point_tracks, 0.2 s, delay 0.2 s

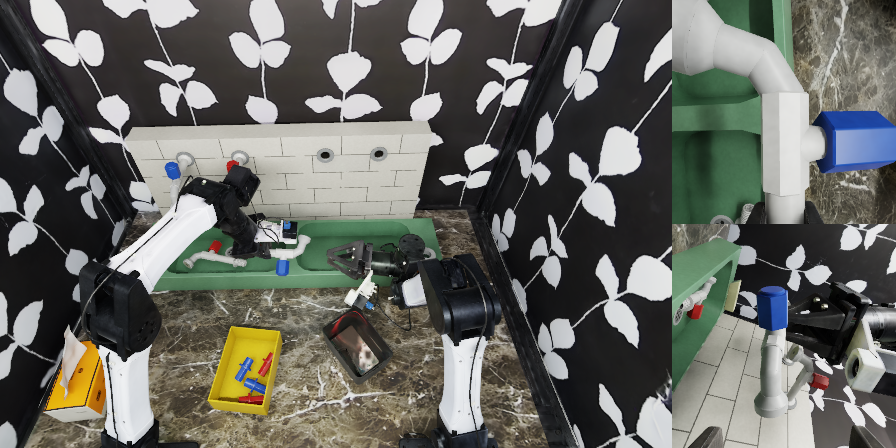R -7 80 877, -99 -12 3, 1 -35 -94, 70. L -165 66 883, 34 51 79, -2 85 -53, 18. Camera 889, 0 -67 -74
0: (383.4, 263.8, 0.873)
1: (332.9, 262.5, 0.919)
2: (332.9, 252.5, 0.835)
10: (239.2, 226.6, 0.788)
11: (265.7, 259.0, 0.873)
12: (267.6, 244.8, 0.894)

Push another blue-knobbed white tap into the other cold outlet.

0: (383.4, 263.8, 0.873)
1: (332.9, 262.5, 0.920)
2: (332.9, 252.5, 0.835)
10: (238.8, 226.0, 0.782)
11: (267.8, 255.3, 0.870)
12: (268.9, 247.8, 0.881)
